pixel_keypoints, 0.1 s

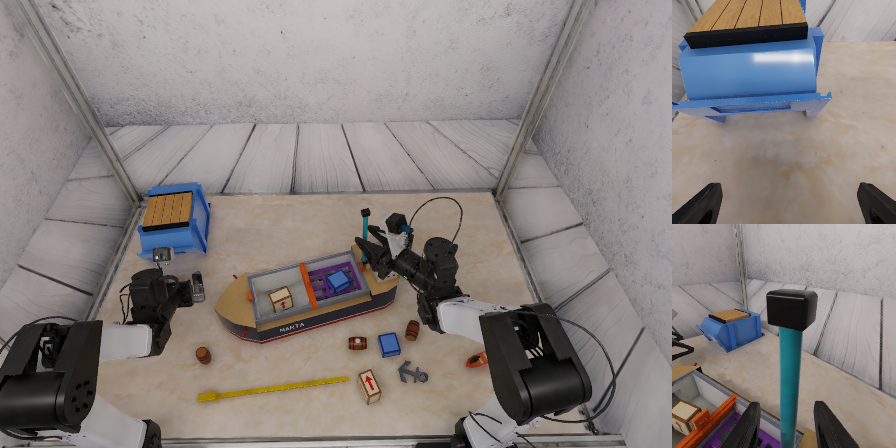R 67 27 842, -73 -50 47, 68 -56 46, 41. L -390 131 938, -13 -36 92, 99 -5 12, 92. Camera 865, -1 -66 -75

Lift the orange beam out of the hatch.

R581570488526538485546511490 L329620500
